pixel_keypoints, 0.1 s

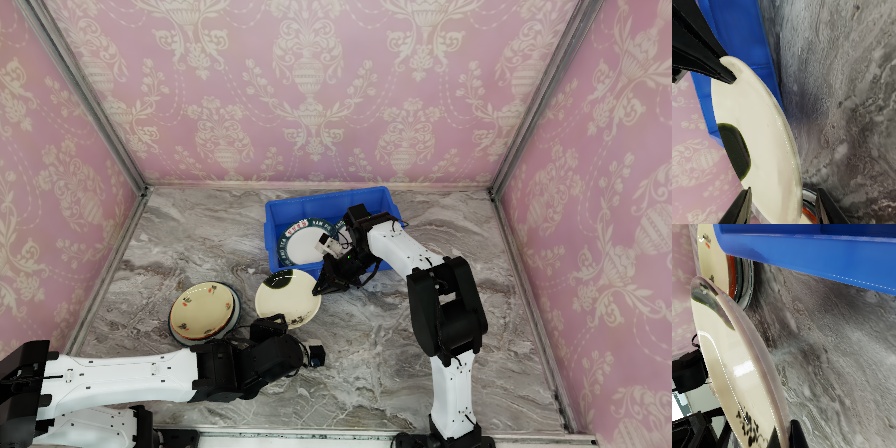R -43 156 861, -72 61 35, 63 34 70, 5. L -121 219 791, 16 -23 96, -12 96 26, 40. Camera 886, -1 -62 -78

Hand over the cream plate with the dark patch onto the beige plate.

R519556497478598500483601494 L424702510443674510445633509
